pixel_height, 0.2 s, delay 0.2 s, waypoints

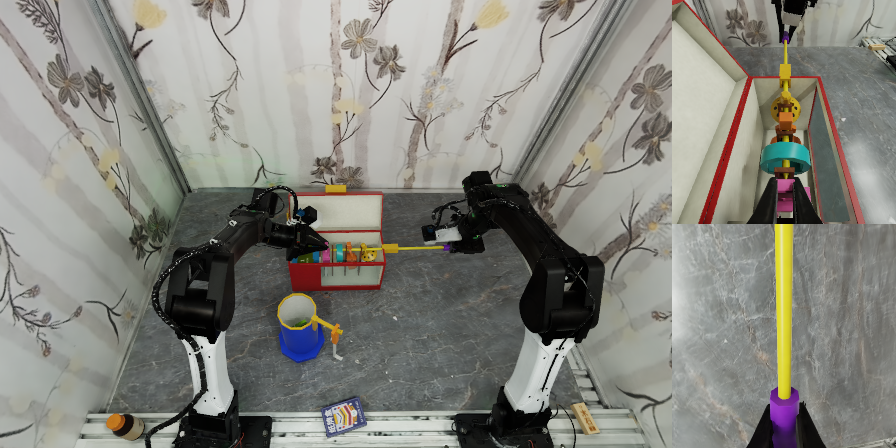R 327 756 541, -12 98 16, -3 -17 99, 16. L -26 735 530, 92 40 4, 4 1 -100, 12. Camera 891, 1 77 63, 100 -1 0

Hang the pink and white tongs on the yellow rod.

R445247135500500498485 L322245157500500500488
